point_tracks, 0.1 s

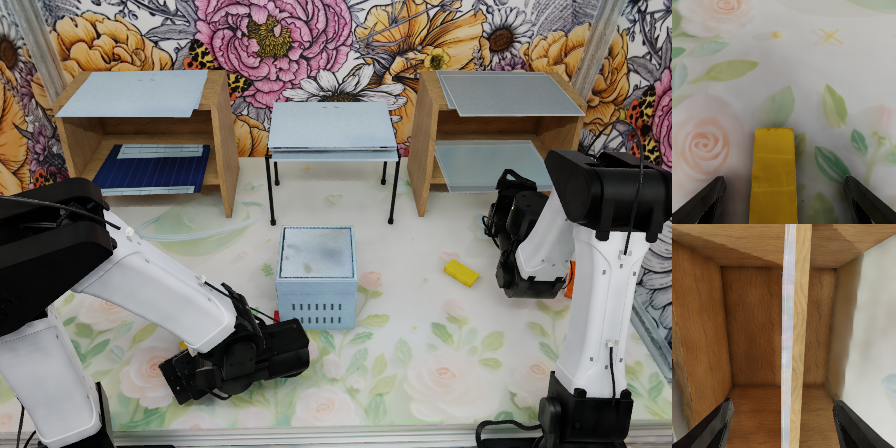R 333 -67 919, 15 -63 76, -2 77 64, 71. L -207 207 741, -44 15 89, 78 -43 46, 89. Camera 664, 2 -75 -66
0: (513.5, 229.2, 0.828)
1: (510.9, 170.6, 0.890)
2: (499.4, 208.2, 0.949)
10: (222.0, 363.2, 0.635)
11: (235.4, 336.0, 0.766)
12: (173.0, 374.5, 0.716)

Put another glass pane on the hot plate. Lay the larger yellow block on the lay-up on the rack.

0: (513.4, 229.3, 0.828)
1: (510.8, 171.0, 0.891)
2: (499.4, 208.2, 0.948)
10: (219.3, 365.1, 0.634)
11: (231.6, 339.5, 0.765)
12: (168.6, 377.7, 0.712)
